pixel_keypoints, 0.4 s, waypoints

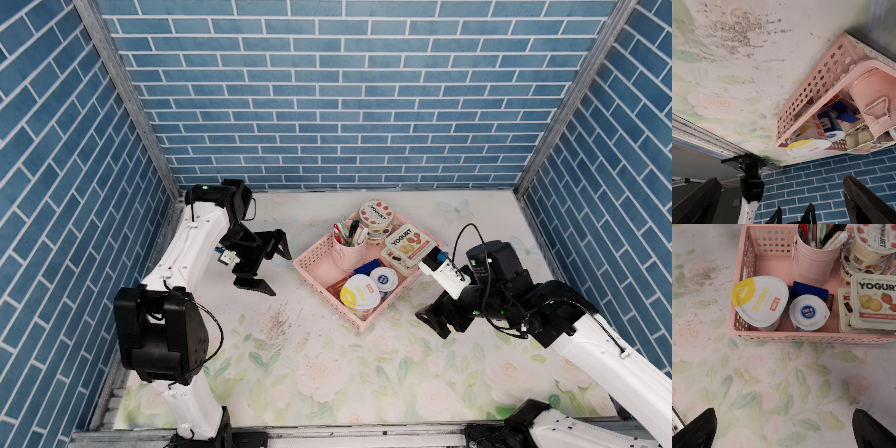R 202 154 734, -45 16 88, 69 -57 45, 92. L -128 110 793, 50 60 62, 31 -79 52, 89. Camera 874, 1 -64 -77

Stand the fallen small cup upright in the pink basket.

R646619507583648506617593509 L407528500453541502431609497
